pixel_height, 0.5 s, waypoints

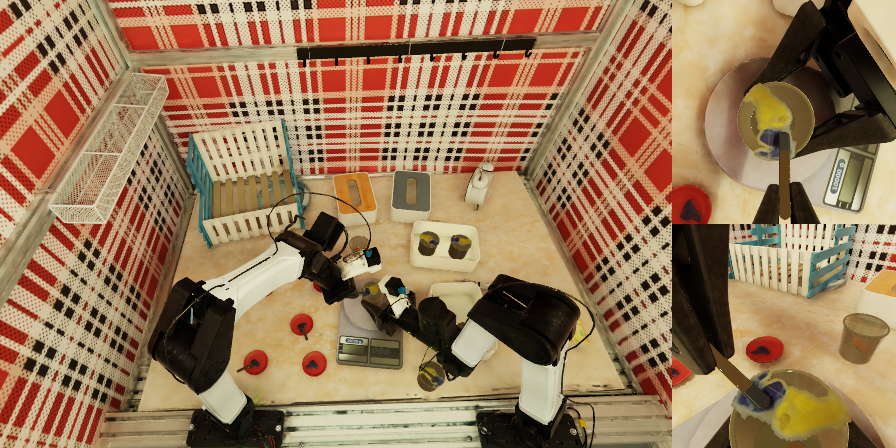R 70 811 408, -72 22 66, 68 1 73, 52. L 18 766 398, 54 84 2, 24 -12 -96, 5. Camera 885, -2 79 62, 100 3 0

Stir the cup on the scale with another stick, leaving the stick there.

R374297072499500499496 L363285120501503499495
